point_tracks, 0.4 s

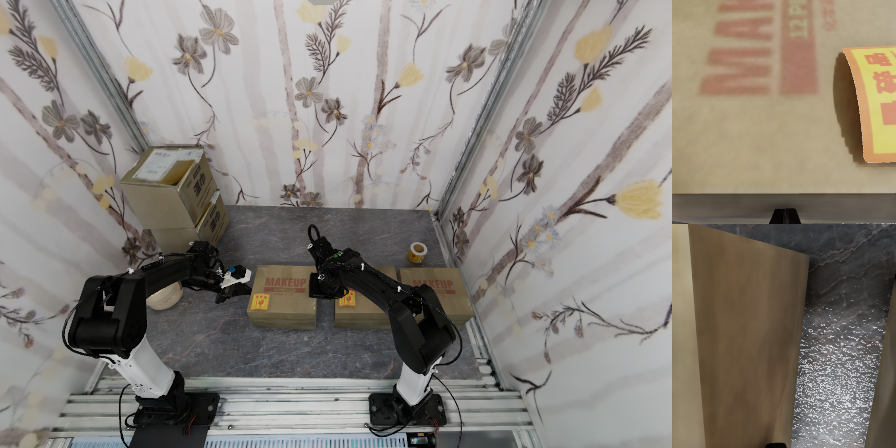R -52 224 854, -31 54 78, 95 17 26, 0. L -274 216 858, 81 39 44, -1 76 -65, 0. Camera 883, 3 -67 -75
0: (330.6, 280.4, 0.760)
1: (316.5, 294.4, 0.852)
2: (322.6, 295.0, 0.857)
10: (211.7, 280.8, 0.804)
11: (249.2, 295.0, 0.851)
12: (250.5, 289.2, 0.864)

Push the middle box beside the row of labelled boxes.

0: (332.5, 275.8, 0.745)
1: (320.8, 290.4, 0.840)
2: (327.1, 290.9, 0.844)
10: (204.7, 278.6, 0.798)
11: (242.8, 293.2, 0.844)
12: (244.3, 287.5, 0.857)
